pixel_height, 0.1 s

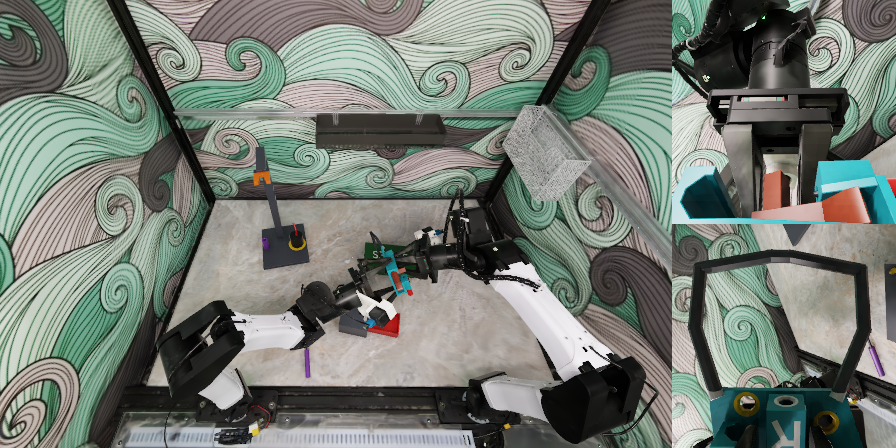R 141 602 384, -87 46 17, 38 85 -36, 27. L 129 597 346, 90 -24 37, 38 86 -35, 83. Camera 879, 0 77 64, 100 0 0

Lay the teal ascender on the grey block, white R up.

R395262274499501499501 L393275282500500500490
